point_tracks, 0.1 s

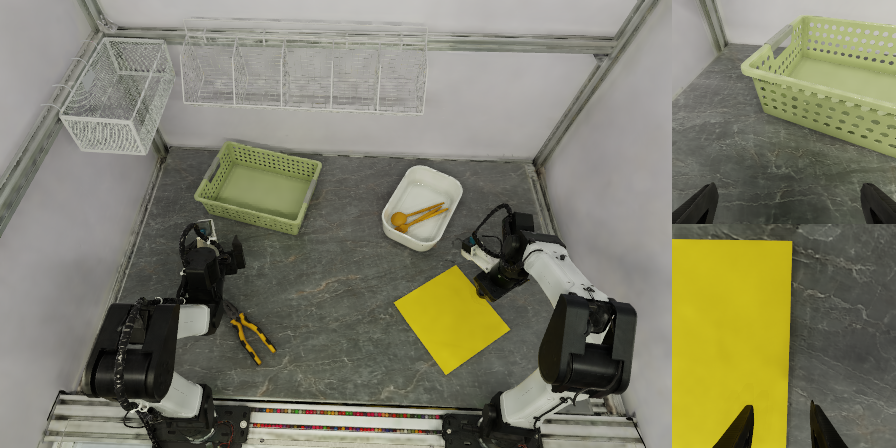R 364 159 965, -6 48 88, 84 -45 30, 37. L -295 46 980, -16 -58 80, 99 -11 12, 91. Camera 944, 2 -53 -85
0: (508.3, 271.2, 0.860)
1: (478.0, 295.6, 0.957)
2: (495.2, 283.9, 0.974)
10: (211.4, 276.1, 0.884)
11: (238.8, 240.1, 0.987)
12: (192.4, 245.4, 0.974)

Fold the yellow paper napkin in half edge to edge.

0: (504.4, 275.0, 0.875)
1: (474.9, 298.0, 0.973)
2: (492.1, 286.9, 0.989)
10: (211.4, 276.1, 0.884)
11: (238.8, 240.1, 0.987)
12: (192.3, 245.4, 0.974)
